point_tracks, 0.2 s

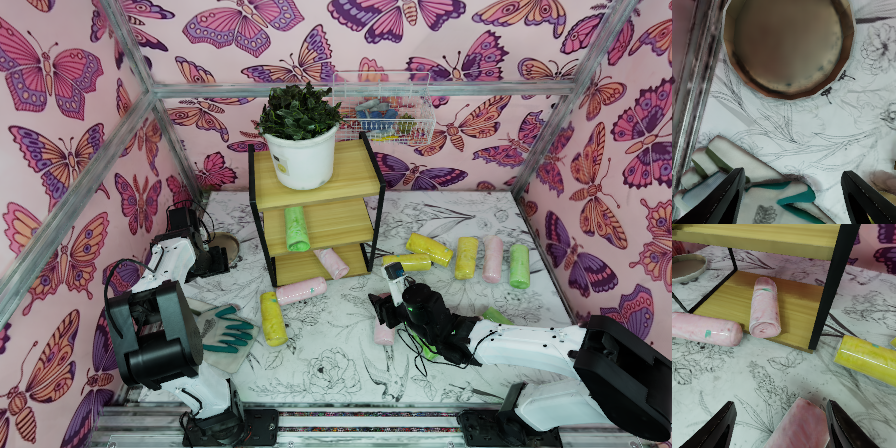R 118 169 830, -45 -27 85, 86 -38 33, 66. L -340 124 893, -9 34 93, 95 -24 18, 69. Camera 867, -1 -64 -77
0: (414.5, 315.6, 0.727)
1: (369.0, 299.4, 0.815)
2: (397.0, 283.9, 0.844)
10: (196.1, 259.4, 0.781)
11: (226.4, 266.0, 0.901)
12: (192.3, 274.6, 0.885)

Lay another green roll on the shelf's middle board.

0: (432.0, 330.7, 0.712)
1: (386.9, 318.2, 0.809)
2: (415.4, 302.5, 0.835)
10: (196.1, 259.4, 0.780)
11: (226.6, 265.9, 0.901)
12: (192.1, 274.7, 0.884)
